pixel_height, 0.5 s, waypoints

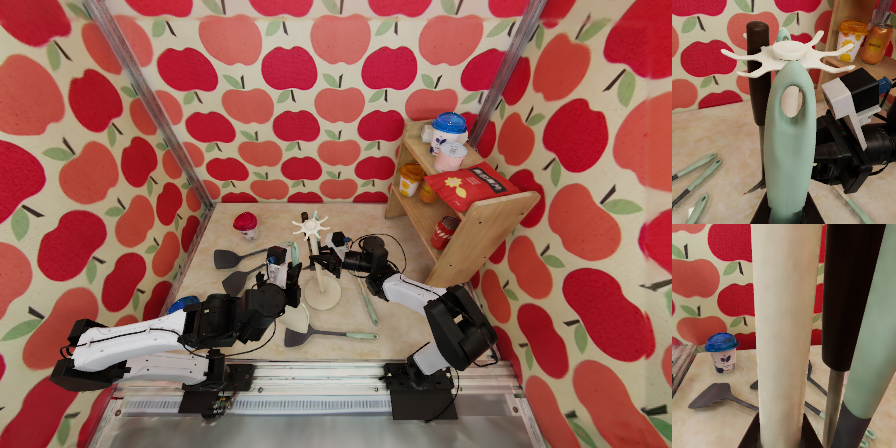R -62 641 412, -98 0 18, 18 0 98, 18. L -99 548 317, 35 28 89, 94 -4 -35, 16. Camera 903, 0 77 64, 100 0 0

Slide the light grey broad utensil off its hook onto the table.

R314250292509500504487 L271254382496493496484
